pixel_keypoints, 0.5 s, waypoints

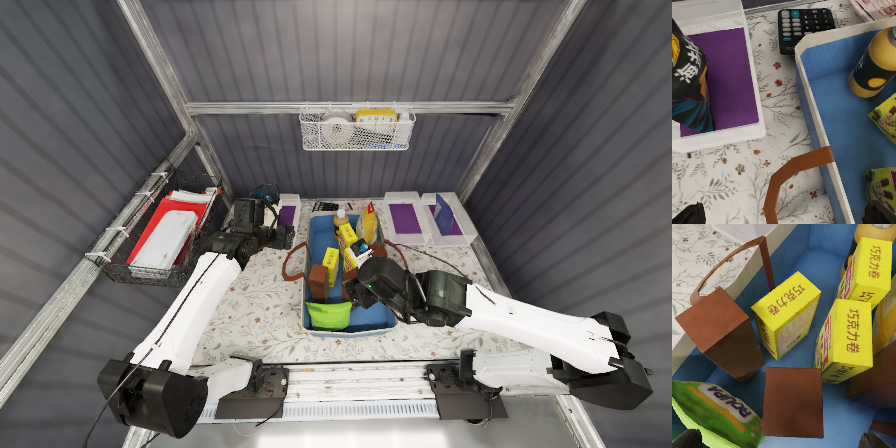R 60 142 582, -40 -2 91, 84 -41 36, 76. L -176 24 684, 16 -9 98, 98 15 -14, 77. Camera 797, -1 -63 -77

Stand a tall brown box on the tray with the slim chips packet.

R554614519511606517541577517 L425520500458515501431509499
